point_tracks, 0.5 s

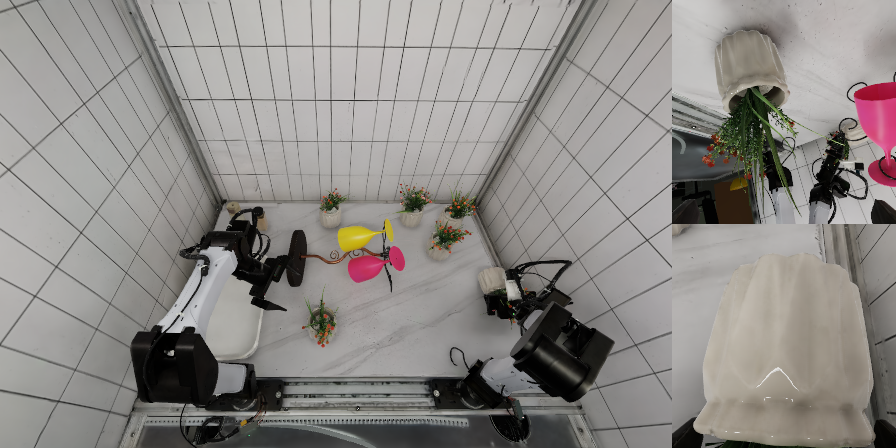R 541 235 887, 9 -12 99, 99 -11 -11, 93. L -124 176 728, 66 52 55, 36 -86 37, 93. Camera 878, 1 -65 -76
0: (523.9, 312.7, 0.768)
1: (484.2, 297.6, 0.893)
2: (520.6, 294.9, 0.881)
10: (252.7, 271.1, 0.662)
11: (298.4, 270.6, 0.749)
12: (280.6, 310.4, 0.707)

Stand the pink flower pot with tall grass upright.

0: (521.7, 314.0, 0.771)
1: (482.7, 298.9, 0.896)
2: (519.3, 296.6, 0.883)
10: (252.7, 271.1, 0.662)
11: (298.4, 270.6, 0.749)
12: (280.6, 310.6, 0.707)
